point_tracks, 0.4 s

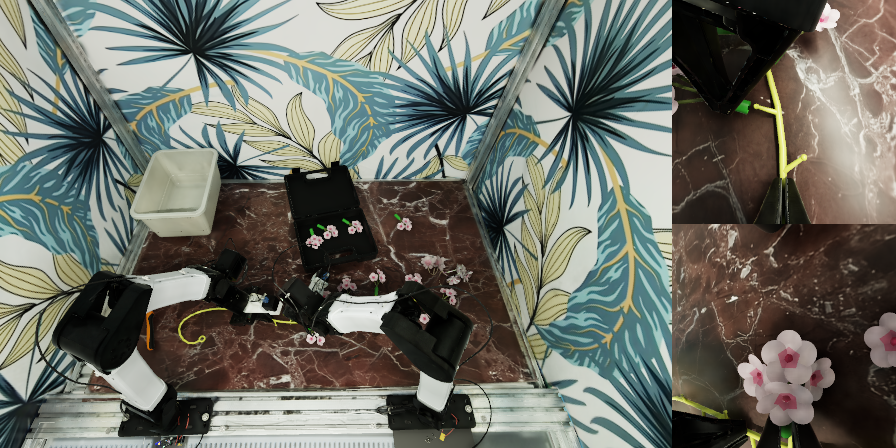R -109 233 893, -38 16 91, 81 53 25, 9. L -184 258 886, 62 56 55, -21 79 -58, 4. Camera 880, 1 -60 -80
0: (310.1, 312.6, 0.784)
1: (292.0, 306.2, 0.890)
2: (300.9, 311.2, 0.897)
10: (233.5, 299.3, 0.821)
11: (267.0, 322.7, 0.879)
12: (269.9, 314.1, 0.893)

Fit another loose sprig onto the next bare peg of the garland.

0: (310.9, 313.3, 0.784)
1: (294.0, 307.5, 0.891)
2: (300.8, 311.3, 0.896)
10: (234.1, 302.5, 0.827)
11: (266.4, 326.5, 0.884)
12: (268.9, 319.6, 0.896)
